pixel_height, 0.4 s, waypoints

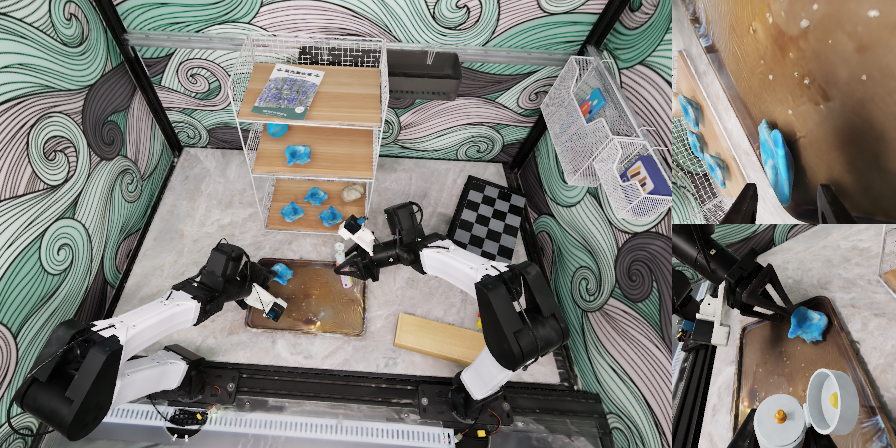R 16 761 395, -89 45 -2, 17 38 91, 28. L -165 841 393, 47 74 49, -50 68 -54, 39. Camera 894, 1 83 56, 100 -1 0

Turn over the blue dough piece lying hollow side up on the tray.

R370261156522509513472 L274277047502500499501
